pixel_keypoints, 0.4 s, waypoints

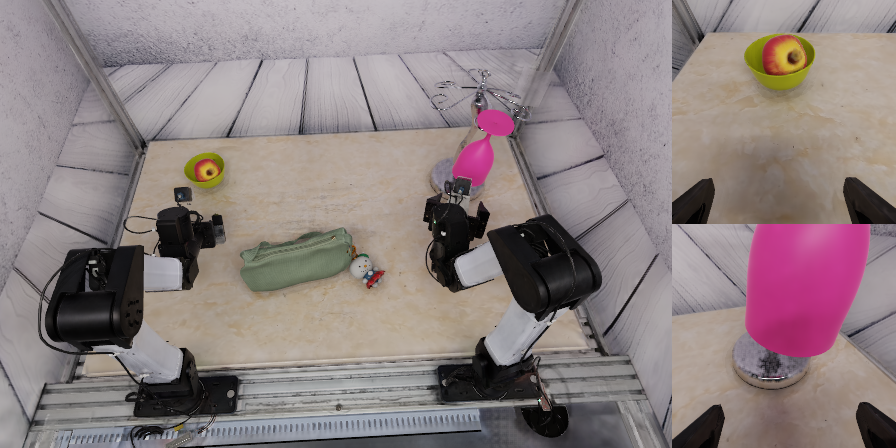R 292 -51 959, 38 -61 69, 92 25 -29, 86. L -339 -9 990, -13 -44 89, 99 -9 10, 86. Camera 892, -2 -56 -83

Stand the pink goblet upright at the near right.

R599510500600437468642469471
